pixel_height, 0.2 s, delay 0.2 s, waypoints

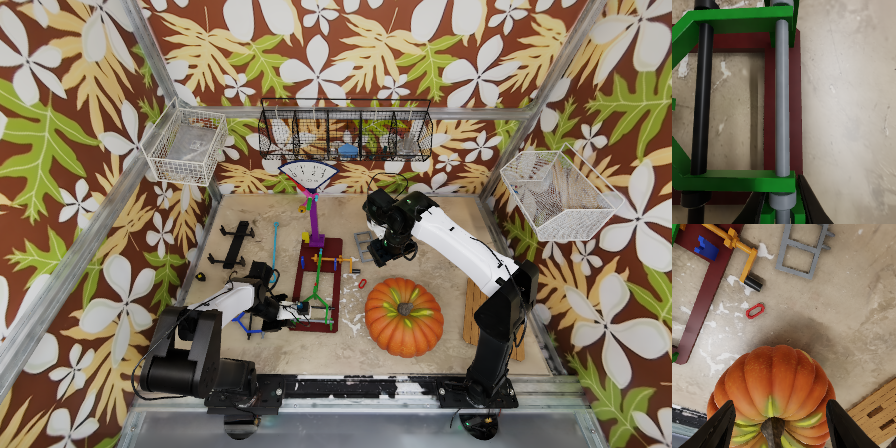R 147 676 420, 1 99 14, 90 -7 44, 65. L -132 849 300, 52 86 -3, -6 0 -100, 20. Camera 881, 0 78 63, 100 0 0

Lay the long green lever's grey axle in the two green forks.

R388258205500499500501 L289322033500503502480
